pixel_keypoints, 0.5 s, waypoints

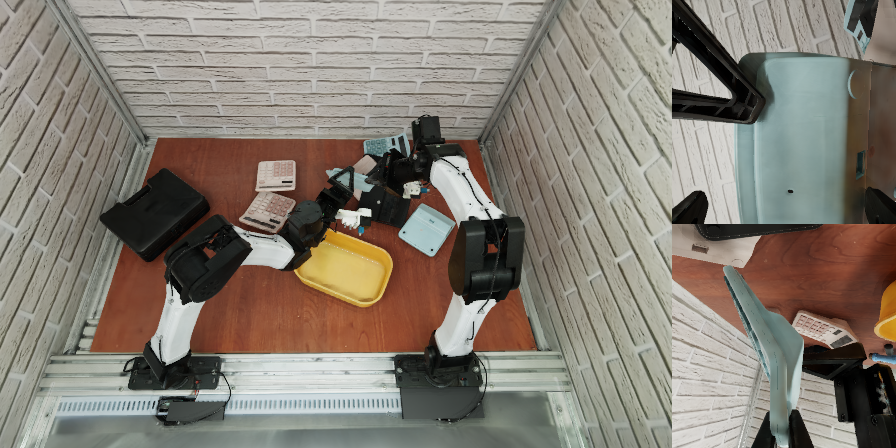R 87 -115 903, -69 8 72, -22 93 -31, 10. L 20 -113 910, 45 -79 41, -28 31 91, 93. Camera 911, 2 -50 -86

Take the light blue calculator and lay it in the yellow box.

R578435491536448479536459485 L458507406480468424473422428
